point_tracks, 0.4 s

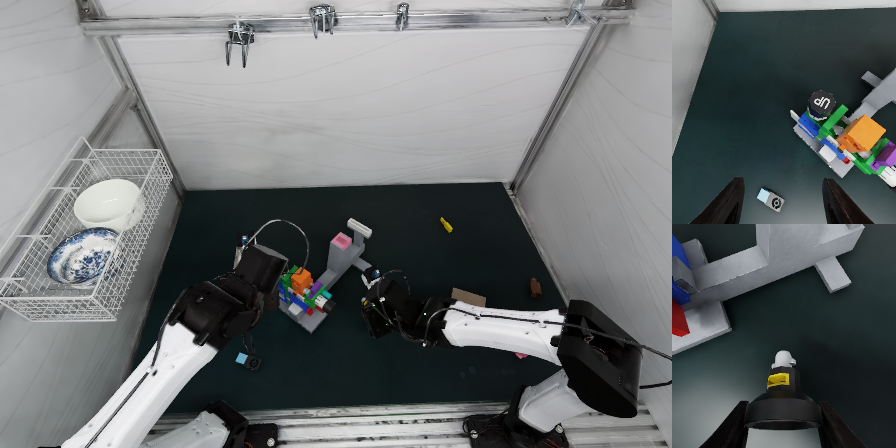R 94 212 861, -31 8 95, 88 -34 32, 48. L -170 123 713, -16 -6 99, 99 -4 16, 59. Camera 875, -1 -64 -77
0: (397.3, 318.7, 0.748)
1: (362.3, 316.1, 0.851)
2: (385.7, 304.5, 0.872)
10: (247.2, 300.4, 0.594)
11: (272.2, 283.0, 0.719)
12: (232.2, 285.8, 0.706)

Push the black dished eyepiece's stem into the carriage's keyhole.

0: (413.0, 334.7, 0.702)
1: (377.8, 331.6, 0.808)
2: (398.5, 324.0, 0.824)
10: (252.3, 302.2, 0.601)
11: (280.7, 282.4, 0.723)
12: (242.4, 289.7, 0.717)
